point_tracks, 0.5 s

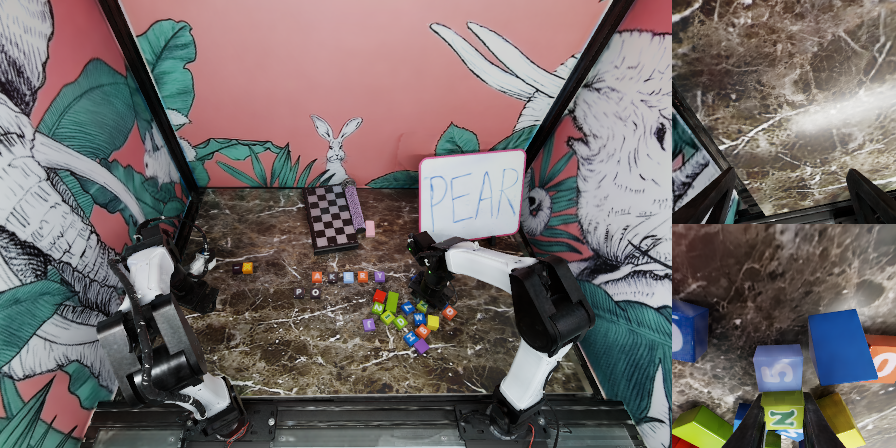R 246 225 910, -1 66 75, 73 51 -44, 28. L -353 196 819, 1 58 82, 94 27 -20, 92. Camera 863, 2 -64 -77
0: (434.4, 282.0, 0.820)
1: (417.1, 299.2, 0.921)
2: (431.8, 310.0, 0.899)
10: (175.4, 281.7, 0.721)
11: (214.5, 309.5, 0.808)
12: (176.3, 295.3, 0.830)

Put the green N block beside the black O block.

0: (435.6, 266.1, 0.769)
1: (418.2, 287.5, 0.868)
2: (431.1, 295.1, 0.854)
10: (175.5, 281.7, 0.721)
11: (214.8, 309.6, 0.808)
12: (176.3, 295.3, 0.830)
